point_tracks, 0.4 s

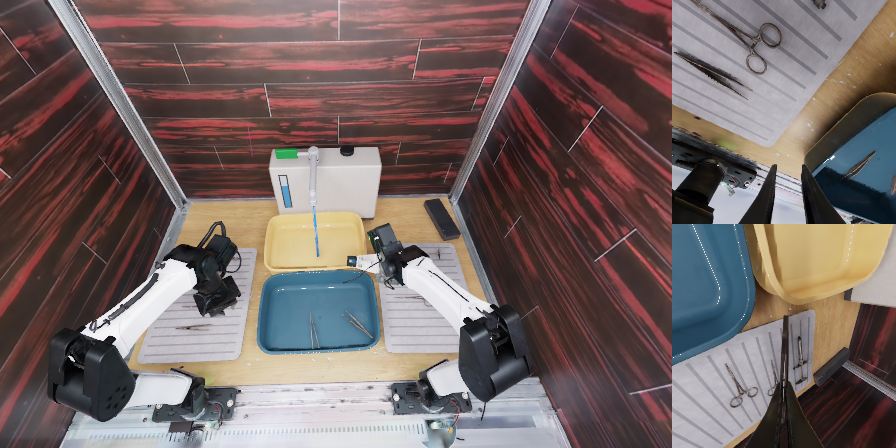R 153 125 878, 9 14 99, 12 -99 13, 4. L -300 233 796, 1 65 76, 82 -44 37, 23. Camera 894, 0 -63 -77
0: (390.4, 265.5, 0.760)
1: (386.2, 269.3, 0.877)
2: (386.9, 261.3, 0.880)
10: (212.4, 287.9, 0.705)
11: (234.4, 304.7, 0.804)
12: (219.3, 313.3, 0.788)

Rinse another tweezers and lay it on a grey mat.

0: (414.0, 276.0, 0.745)
1: (406.3, 286.5, 0.854)
2: (406.1, 279.7, 0.861)
10: (237.7, 291.7, 0.703)
11: (256.8, 308.6, 0.802)
12: (241.3, 316.0, 0.788)
